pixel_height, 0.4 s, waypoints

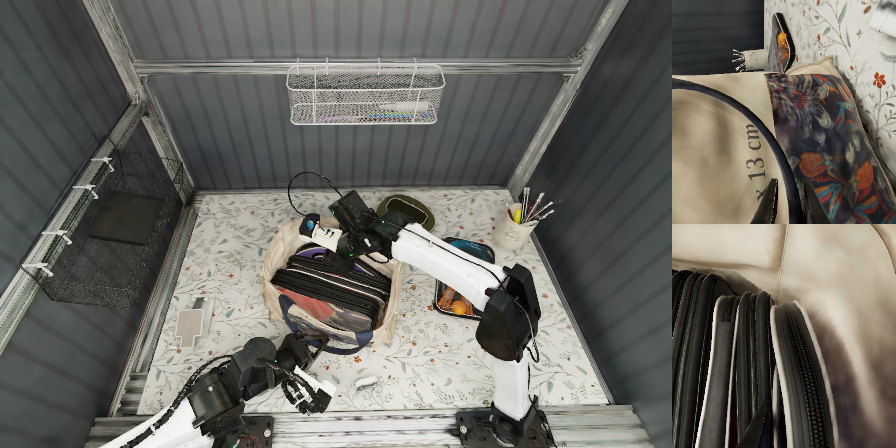R -24 705 469, -51 81 28, 31 -14 94, 23. L -35 743 269, 75 35 56, -33 93 -14, 15. Camera 893, 0 78 63, 100 1 0

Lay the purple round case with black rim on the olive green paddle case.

R342235309518492550477 L322342151500500500485
